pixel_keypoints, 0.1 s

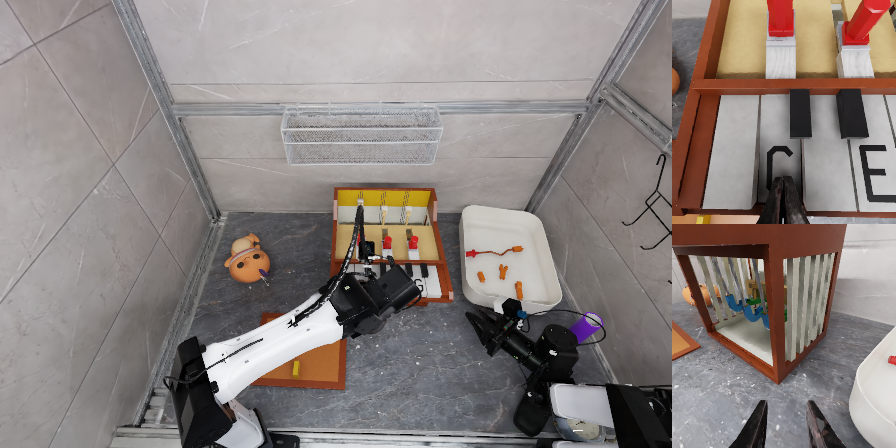R 346 221 809, -58 -47 66, 81 -43 40, 29. L 60 149 723, 3 -2 100, 100 3 -3, 3. Camera 877, -2 -68 -73

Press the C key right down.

R694694482636658472648636482 L530626511533607509519606509
